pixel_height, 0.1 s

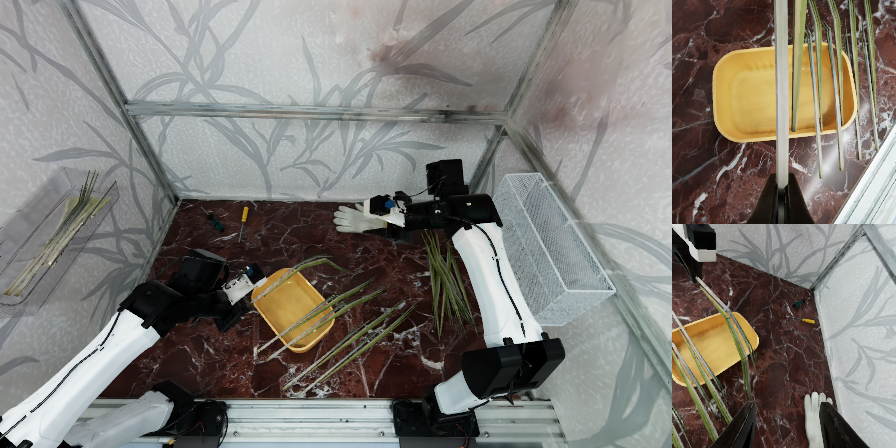R 90 524 445, -81 51 29, 5 -44 90, 44. L -192 697 317, 44 83 33, 60 0 -80, 7. Camera 895, 2 77 64, 100 -3 0

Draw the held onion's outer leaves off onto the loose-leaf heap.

R369222371500500500501 L237286278514516476498
